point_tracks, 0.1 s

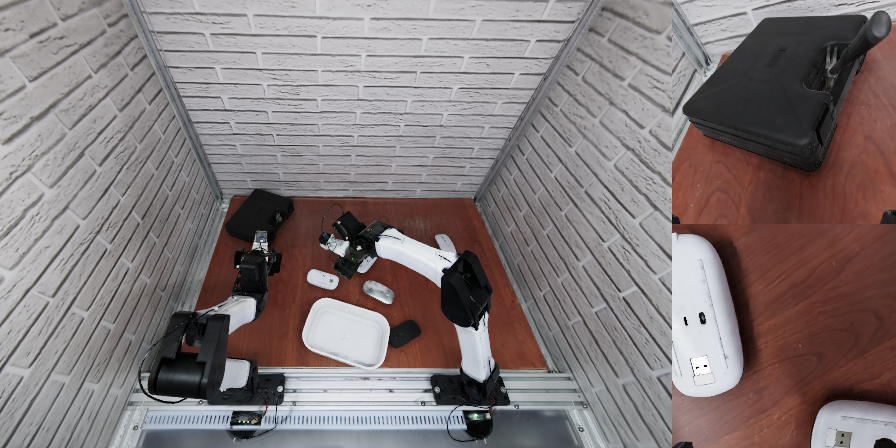R 32 127 900, -25 39 89, 47 -75 46, 80. L -256 88 889, -22 -48 85, 95 9 30, 92. Camera 882, 2 -63 -78
0: (356.9, 251.5, 0.794)
1: (338.5, 274.7, 0.877)
2: (352.2, 250.1, 0.923)
10: (257.6, 273.7, 0.787)
11: (275.8, 251.8, 0.906)
12: (240.6, 249.6, 0.872)

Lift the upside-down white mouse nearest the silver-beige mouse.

0: (347.9, 252.6, 0.795)
1: (334.0, 281.3, 0.867)
2: (344.5, 256.1, 0.922)
